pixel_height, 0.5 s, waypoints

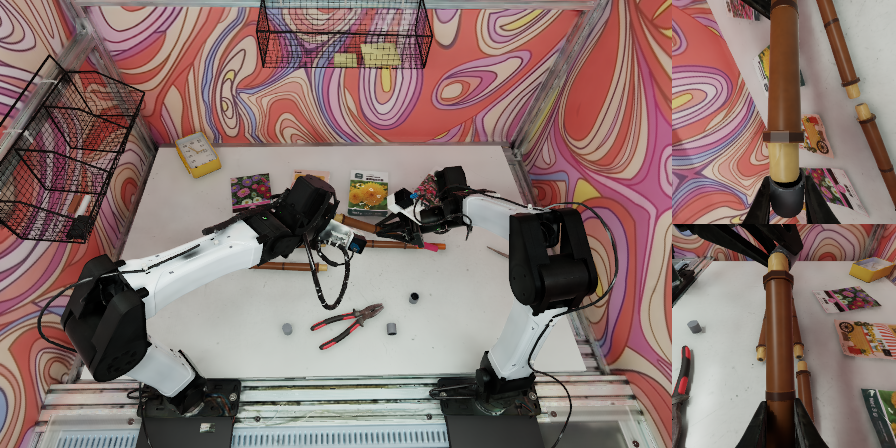R 109 722 481, -93 36 0, -1 -1 100, 19. L -19 664 481, 30 66 69, -39 74 -55, 21. Camera 854, 1 82 57, 100 -1 0

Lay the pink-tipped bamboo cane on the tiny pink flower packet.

R381230133501500500481 L327216195508483512479
